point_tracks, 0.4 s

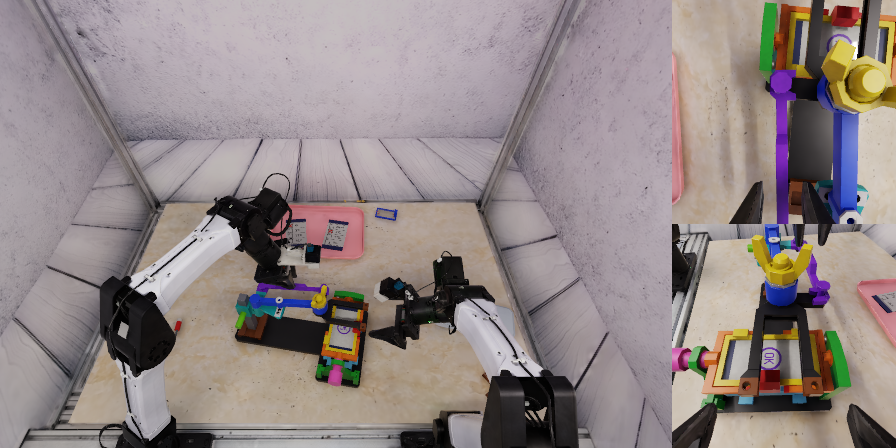R 95 205 799, -84 21 49, 19 -74 64, 88. L -107 131 829, 40 63 66, -7 74 -67, 24. Camera 892, 0 -66 -75
0: (429.4, 309.6, 0.740)
1: (375.1, 337.0, 0.764)
2: (380.6, 293.8, 0.834)
10: (263.2, 249.9, 0.750)
11: (289.1, 287.8, 0.815)
12: (292.1, 271.9, 0.844)

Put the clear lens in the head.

0: (437.2, 308.3, 0.726)
1: (382.1, 336.9, 0.748)
2: (386.4, 294.7, 0.819)
10: (262.5, 242.1, 0.759)
11: (289.8, 282.6, 0.813)
12: (293.5, 267.6, 0.845)
